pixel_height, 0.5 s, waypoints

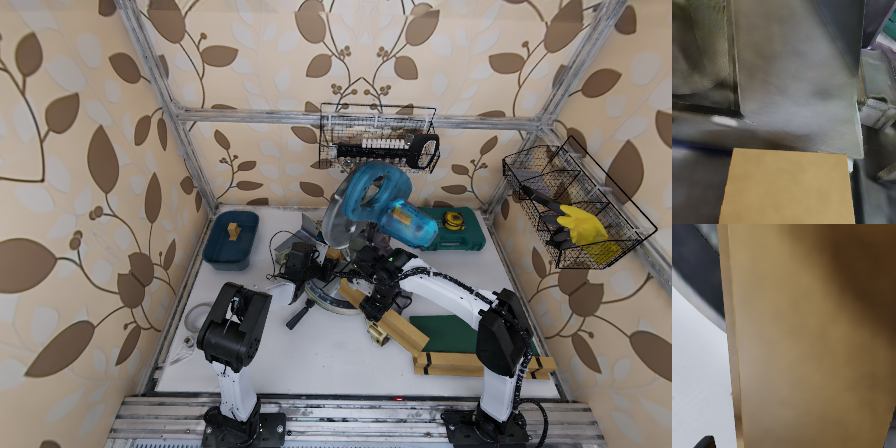R 133 810 366, -5 100 1, 66 2 75, 64. L 0 817 539, 57 50 65, 80 -19 -57, 38. Camera 909, 1 76 65, 100 -2 0

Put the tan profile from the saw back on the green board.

R381311105498501494501 L315253139501501499468
